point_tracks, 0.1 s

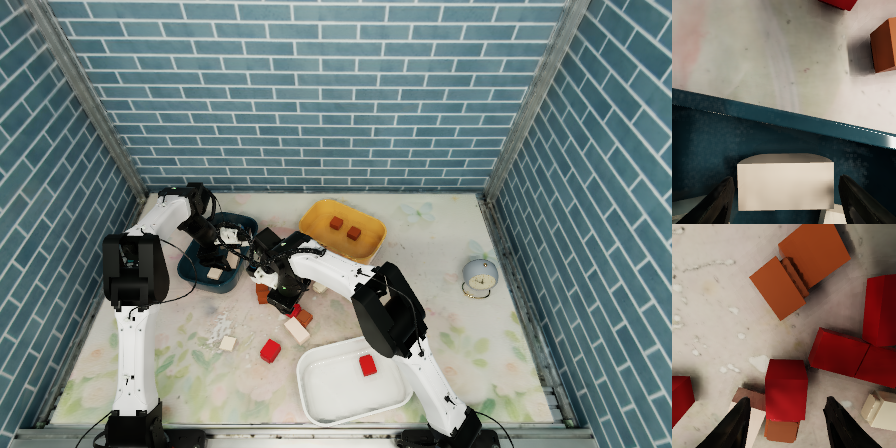R -120 196 941, -14 59 80, 45 -68 58, 53. L -298 93 1049, 40 61 69, -3 76 -65, 76. Camera 901, 1 -64 -77
0: (290.4, 279.6, 0.845)
1: (280.8, 313.6, 0.920)
2: (296.0, 290.4, 0.962)
10: (202.9, 231.9, 0.966)
11: (226.6, 271.4, 1.018)
12: (233.8, 243.7, 1.080)

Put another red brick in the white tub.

0: (290.0, 283.0, 0.859)
1: (281.7, 317.1, 0.932)
2: (296.8, 293.9, 0.975)
10: (197.2, 219.8, 0.913)
11: (222.5, 262.2, 0.964)
12: (226.9, 234.5, 1.030)
